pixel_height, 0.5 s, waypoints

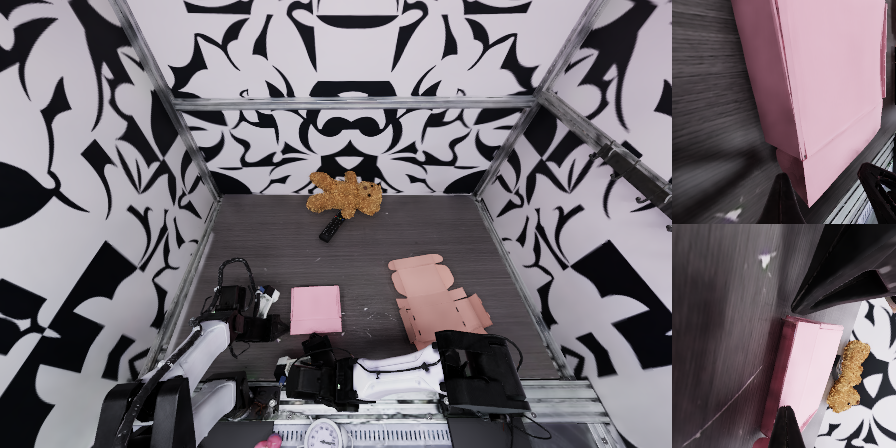R -59 746 192, -31 59 74, -24 -81 54, 0. L -143 768 221, 65 74 20, 76 -63 -14, 0. Camera 802, 0 78 62, 100 0 0

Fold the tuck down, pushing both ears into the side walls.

R313337056 L285314074500497501500
